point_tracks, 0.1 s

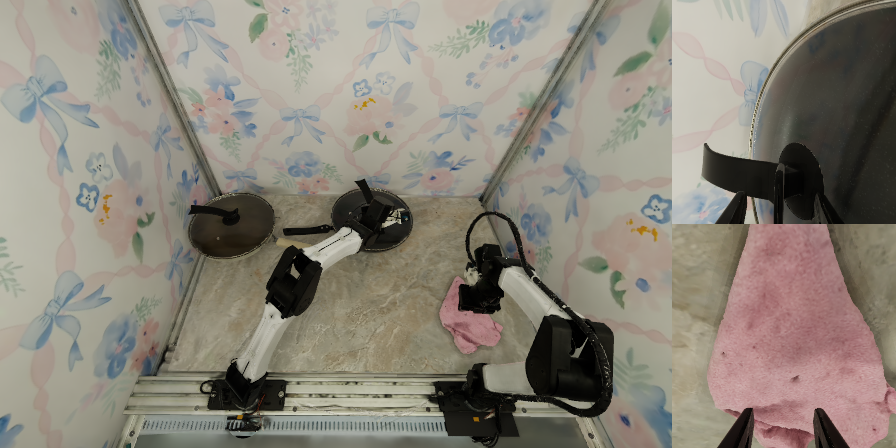R 404 259 850, 0 63 78, 99 12 -9, 41. L 138 -41 983, 20 -34 92, 18 93 31, 45. Camera 882, 1 -63 -77
0: (484.8, 291.4, 0.757)
1: (458.0, 307.1, 0.853)
2: (478.5, 310.0, 0.848)
10: (372.2, 224.0, 0.873)
11: (376.4, 221.0, 0.993)
12: (373.9, 203.6, 0.973)

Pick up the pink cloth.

0: (483.8, 294.6, 0.763)
1: (457.6, 310.5, 0.858)
2: (477.8, 313.1, 0.853)
10: (371.7, 222.8, 0.881)
11: (376.6, 218.8, 0.999)
12: (374.3, 203.4, 0.981)
